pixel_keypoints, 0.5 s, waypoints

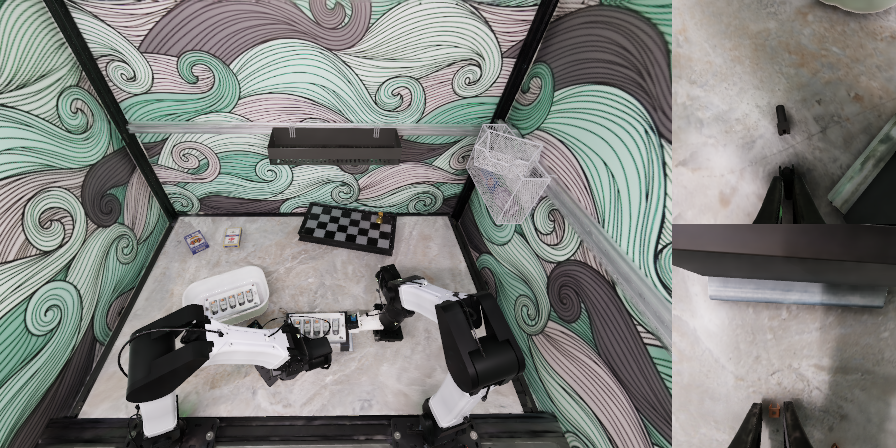R 119 321 854, -24 70 67, -8 -71 70, 15. L -175 367 809, -38 32 87, 71 -50 50, 8. Camera 854, 1 -69 -72

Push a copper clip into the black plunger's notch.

R556634500541670507540660494 L446706500439696498433704503
